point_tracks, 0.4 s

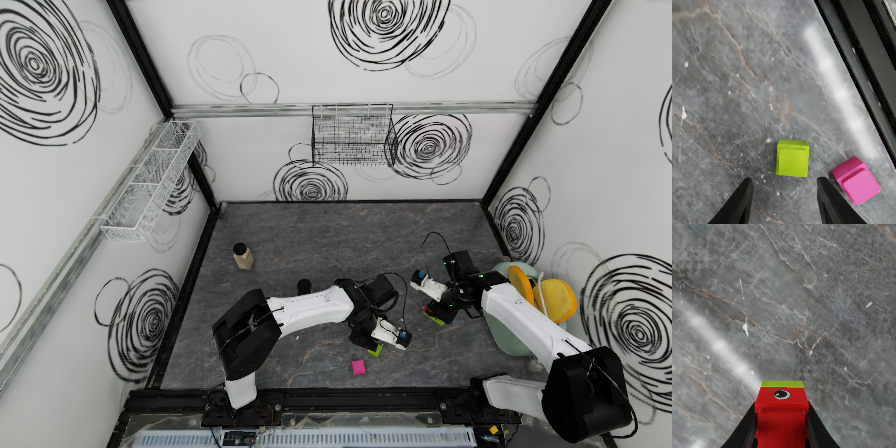R 282 248 849, -24 47 85, 64 -58 50, 31. L 111 323 809, 35 70 62, -44 71 -55, 49. Camera 894, 0 -65 -76
0: (456.8, 298.5, 0.747)
1: (428.2, 315.1, 0.837)
2: (436.5, 302.5, 0.862)
10: (363.3, 318.6, 0.734)
11: (371.1, 351.8, 0.790)
12: (380.2, 328.7, 0.828)

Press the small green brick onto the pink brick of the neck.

0: (456.7, 298.5, 0.747)
1: (430.8, 311.2, 0.844)
2: (434.0, 306.2, 0.854)
10: (366.6, 322.7, 0.743)
11: (369.4, 356.3, 0.798)
12: (379.9, 334.5, 0.837)
